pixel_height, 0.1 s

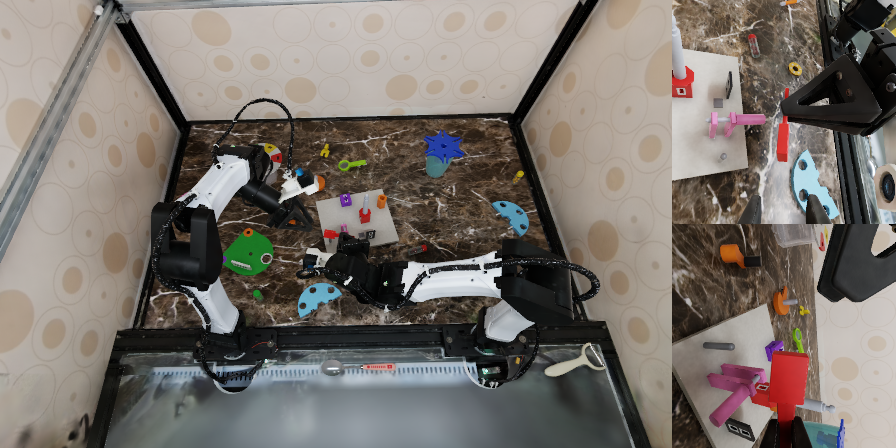R 2 780 375, -27 43 86, 8 -88 47, 9. L -85 749 402, 77 58 -26, 0 -42 -91, 27. Camera 923, -2 88 47, 100 2 0

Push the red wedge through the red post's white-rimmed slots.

R344239142500500500494 L307223173500500500499
